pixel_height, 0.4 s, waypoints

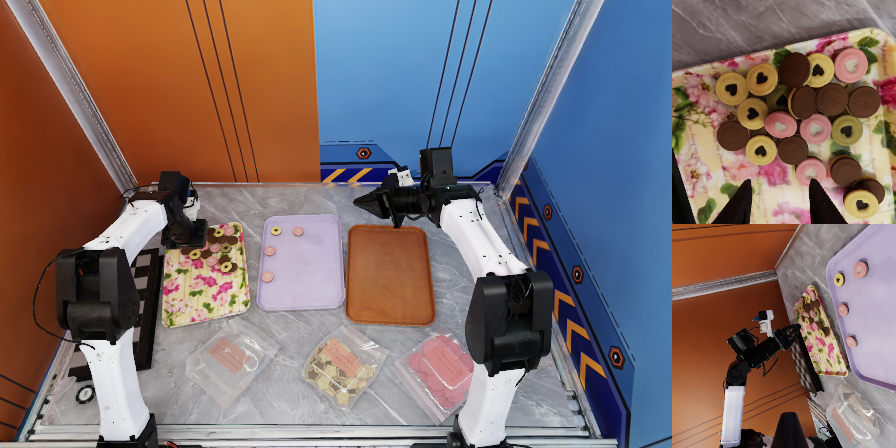R 49 622 586, -87 38 32, 32 92 -23, 0. L -370 807 616, -2 95 32, 100 1 2, 38. Camera 881, 0 77 64, 100 1 0

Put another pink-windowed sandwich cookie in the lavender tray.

R360202259500500500500 L201250058494452497501
